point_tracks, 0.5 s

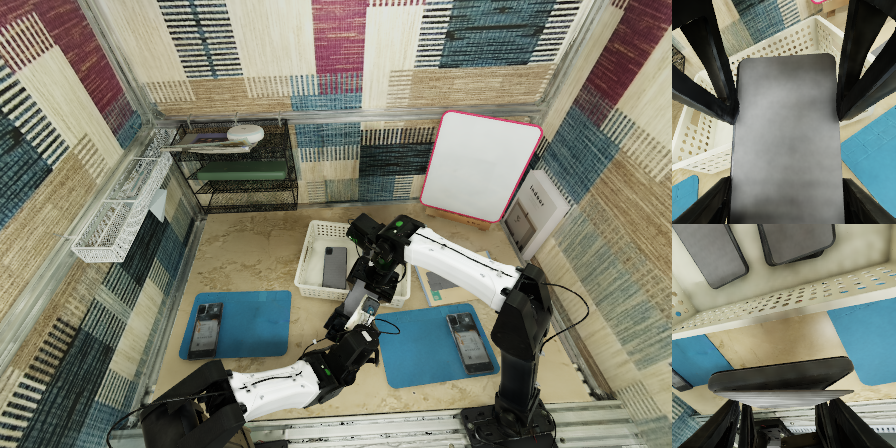R 76 174 789, -22 65 73, 89 43 -12, 68. L 49 230 789, 20 -37 91, 88 47 0, 76. Camera 879, -2 -65 -76
0: (381.0, 266.5, 0.702)
1: (350.2, 284.5, 0.795)
2: (381.6, 300.4, 0.784)
10: (347.4, 349.2, 0.680)
11: (372.0, 323.4, 0.789)
12: (338.6, 305.4, 0.789)

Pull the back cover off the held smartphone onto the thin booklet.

0: (384.9, 260.0, 0.688)
1: (355.5, 280.6, 0.781)
2: (385.8, 296.6, 0.766)
10: (343.9, 354.3, 0.690)
11: (365.6, 327.3, 0.799)
12: (338.6, 312.2, 0.799)
